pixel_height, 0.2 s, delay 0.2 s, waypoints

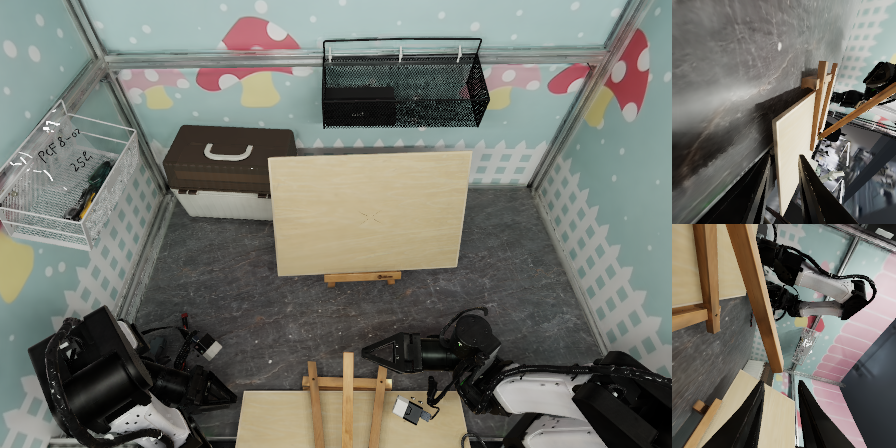R 64 708 274, -100 5 4, -6 -96 -28, 35. L -214 822 221, 83 55 -9, 56 -83 5, 30. Camera 880, 0 77 64, 100 0 0

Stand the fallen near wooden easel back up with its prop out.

R366354168510502499501 L226401057499499500499
